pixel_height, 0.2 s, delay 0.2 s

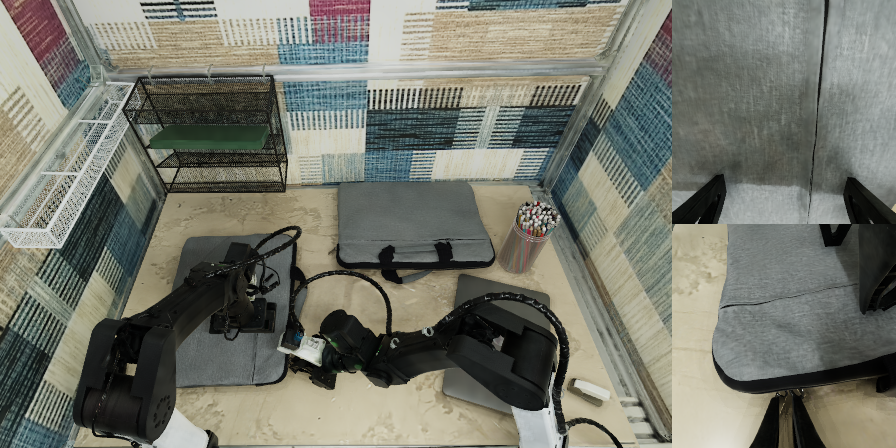R -105 851 325, -80 59 12, 16 0 99, 10. L -214 830 401, 1 99 12, 100 -1 0, 88. Camera 876, -2 77 64, 100 3 0

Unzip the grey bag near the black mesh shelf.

R299359026499498499490 L248332037495500502501
